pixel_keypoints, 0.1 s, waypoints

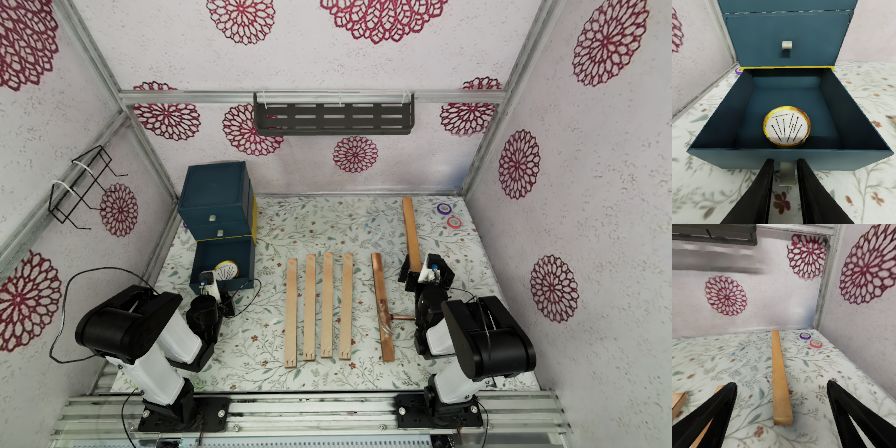R 253 106 858, 16 -71 68, 99 12 -11, 94. L -349 197 907, -15 -46 87, 99 -10 11, 23. Camera 872, 0 -64 -77

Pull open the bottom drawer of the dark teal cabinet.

R590610500 L378643503393600504381603506
